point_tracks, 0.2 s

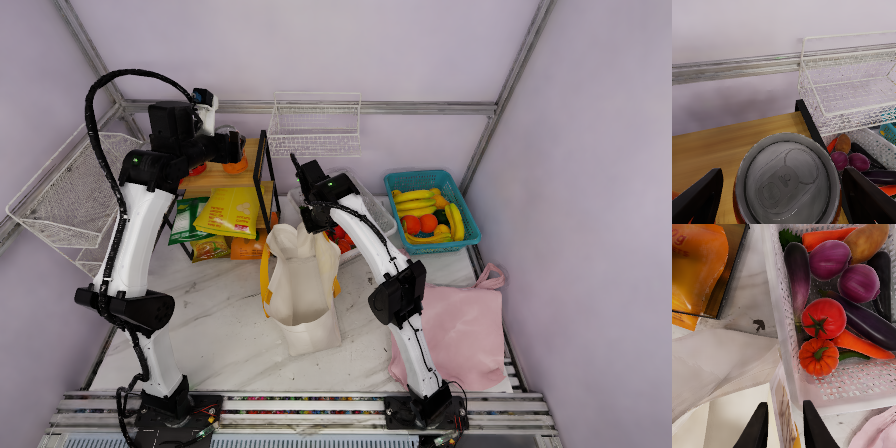R -46 4 859, -14 29 95, 92 -30 23, 24. L -268 -207 731, 18 -46 87, 98 16 -11, 82. Camera 883, 1 -63 -78
0: (323.9, 211.4, 0.745)
1: (312.4, 227.7, 0.854)
2: (326.9, 223.0, 0.864)
10: (196.3, 150.5, 0.626)
11: (245.0, 141.1, 0.725)
12: (205.4, 135.8, 0.737)

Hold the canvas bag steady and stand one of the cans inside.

0: (323.9, 211.5, 0.745)
1: (313.5, 227.4, 0.855)
2: (325.8, 223.4, 0.863)
10: (196.5, 150.3, 0.627)
11: (243.8, 141.1, 0.727)
12: (207.0, 136.2, 0.738)
